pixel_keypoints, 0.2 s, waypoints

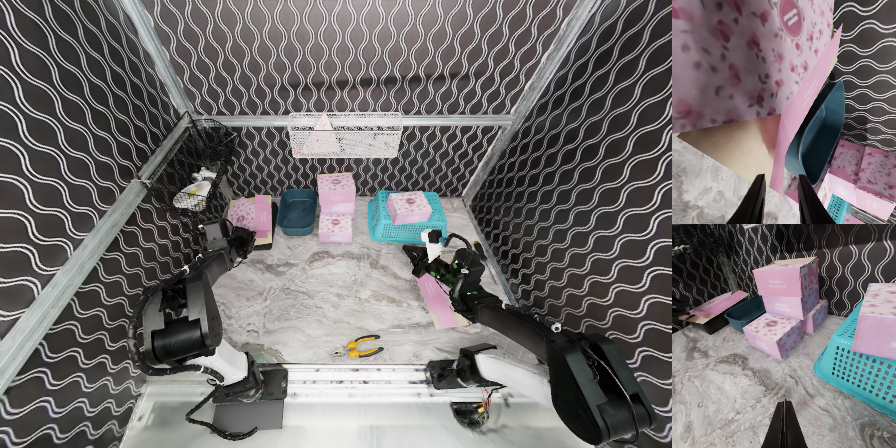R 229 81 737, -63 -46 62, 77 -36 52, 0. L -308 45 837, 14 -23 96, 27 -93 -26, 25. Camera 799, 0 -63 -78

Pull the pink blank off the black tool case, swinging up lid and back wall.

R604569500568539500572535500 L401531526420508521420521519
